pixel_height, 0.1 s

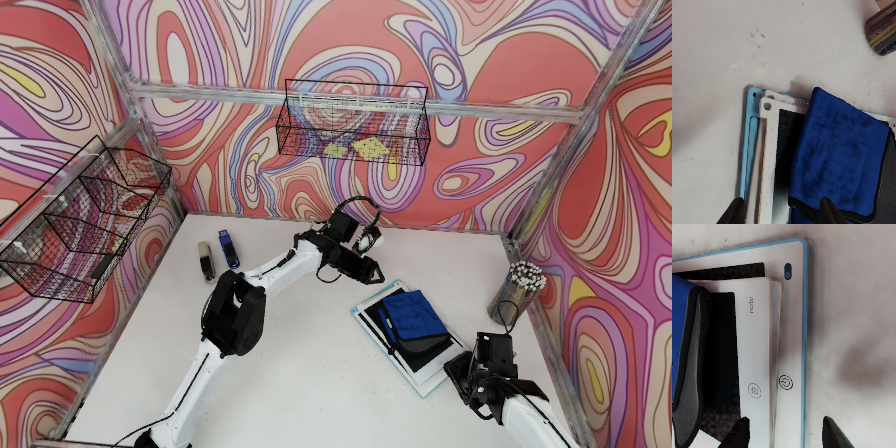R 290 809 307, -10 87 49, 50 47 -73, 42. L 120 763 547, 73 69 6, 53 -51 -68, 40. Camera 856, 1 71 70, 100 -2 0

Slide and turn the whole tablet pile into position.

R453368043510503499499 L375288041497504499499
